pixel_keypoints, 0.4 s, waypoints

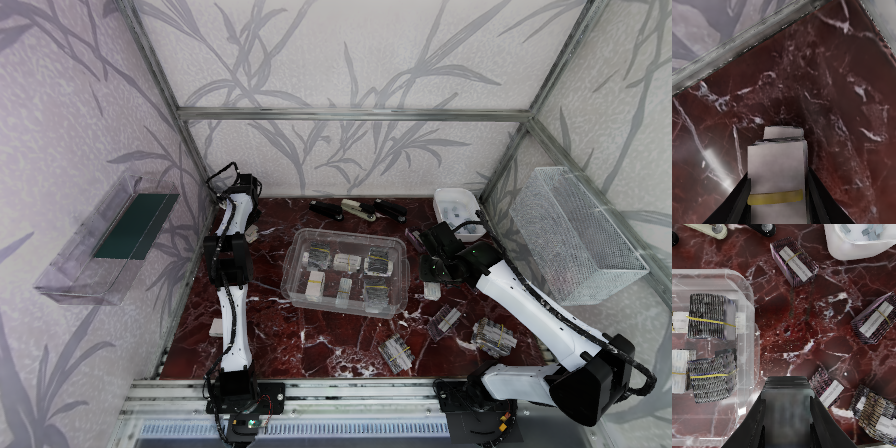R 268 131 794, 5 20 98, 99 11 -8, 31. L -347 5 1060, -38 38 84, 53 -66 53, 45. Camera 883, 1 -63 -77

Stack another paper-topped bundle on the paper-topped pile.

R609567500588568499602571500 L410478489409497478405502500
